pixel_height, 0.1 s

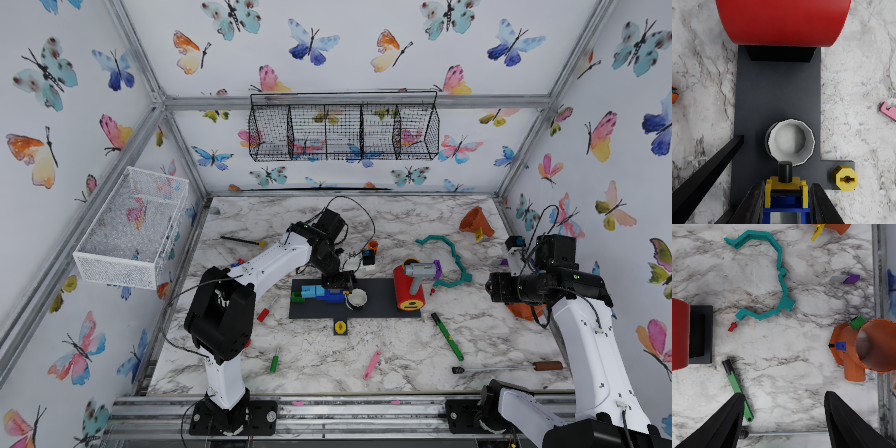R 405 690 362, 0 88 47, 100 1 0, 65. L 32 760 415, 50 86 -2, 2 -4 -100, 34. Camera 881, 0 77 63, 100 0 0

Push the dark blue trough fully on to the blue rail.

R503287191500500500499 L348280134504500499501
